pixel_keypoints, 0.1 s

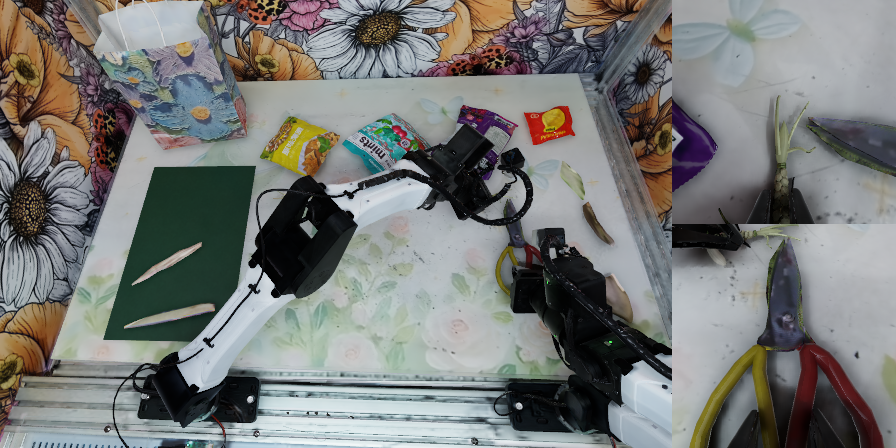R 349 87 698, 7 -35 93, 100 -3 -9, 31. L 299 -53 778, 69 14 71, 28 85 -44, 13. Camera 702, -6 -45 -89

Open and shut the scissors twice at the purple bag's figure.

R719624500676571500701570500 L616443500646471502640455499
